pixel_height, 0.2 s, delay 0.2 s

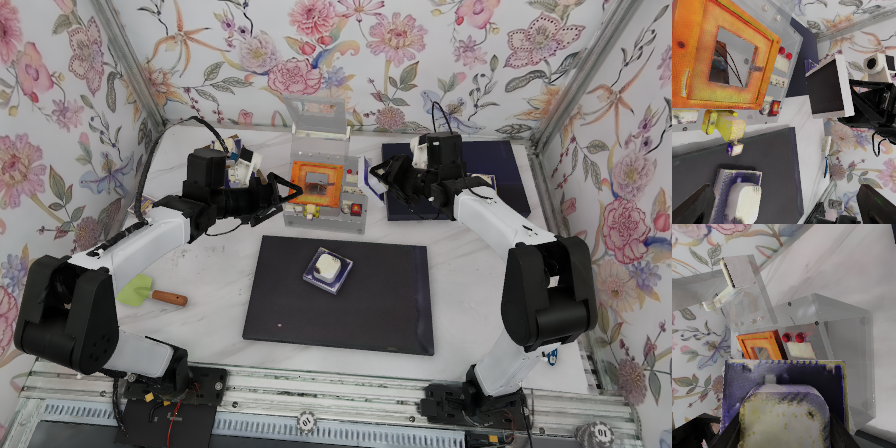R 105 682 574, -62 54 57, 61 79 -8, 50. L -102 674 505, 81 44 39, 52 -84 -14, 93. Camera 865, 0 83 55, 100 -1 0

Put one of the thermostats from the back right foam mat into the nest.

R358166238511502535485 L280177231494501468501
